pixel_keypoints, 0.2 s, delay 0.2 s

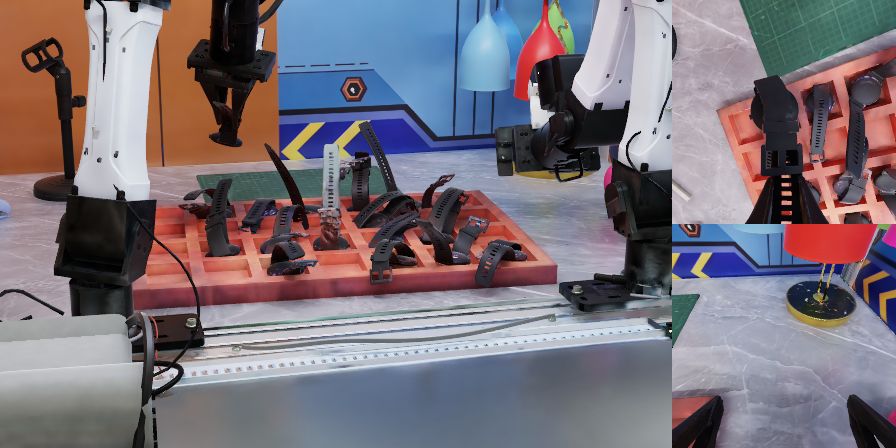R 290 -97 1590, -5 10 99, 100 -6 6, 96. L -141 -142 1453, -11 82 57, 97 20 -10, 19. Camera 471, 0 -95 -30

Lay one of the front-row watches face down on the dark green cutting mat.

R720378500 L400210553420329550401321558
